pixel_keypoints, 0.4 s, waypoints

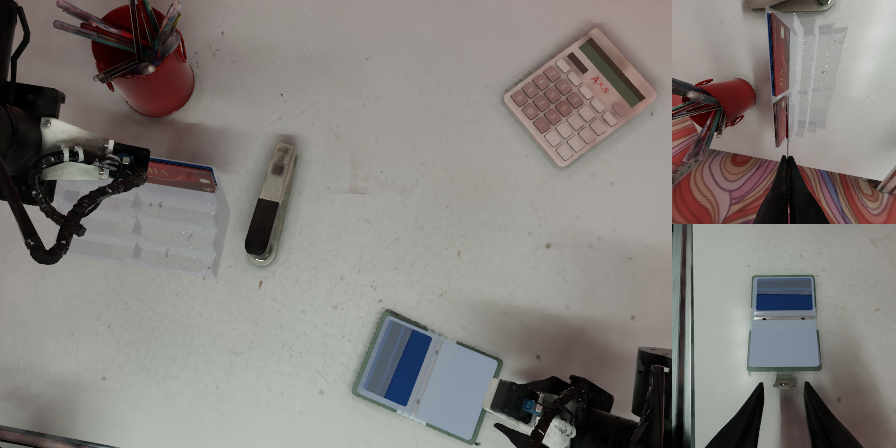R 193 204 742, -57 -5 82, 40 -89 22, 40. L -272 -66 670, 5 3 100, -16 99 -2, 0. Camera 817, -1 -24 -97

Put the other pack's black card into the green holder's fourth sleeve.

R775831500667815501684743499 L243382495311478476310457485
